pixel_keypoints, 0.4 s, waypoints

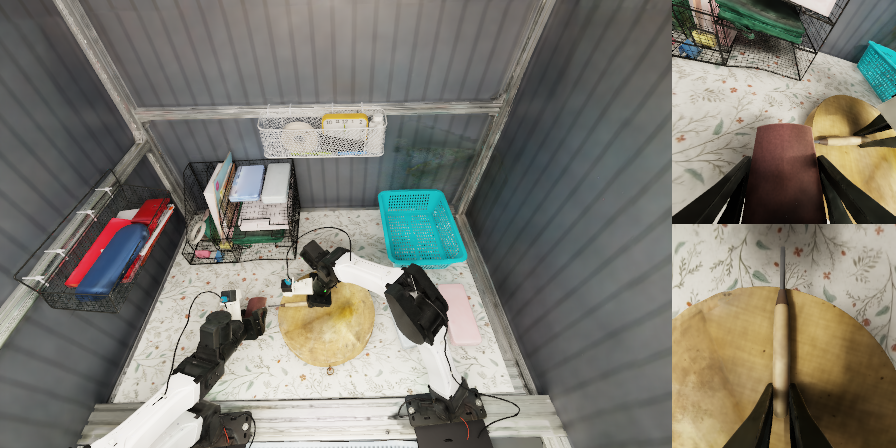R -79 249 897, -38 66 65, -7 -72 69, 14. L -249 265 849, 20 -28 94, 95 -17 -26, 66. Camera 899, -3 -65 -76

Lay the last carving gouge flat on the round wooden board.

R501570495487608496485601484 L390666488430636476412627485
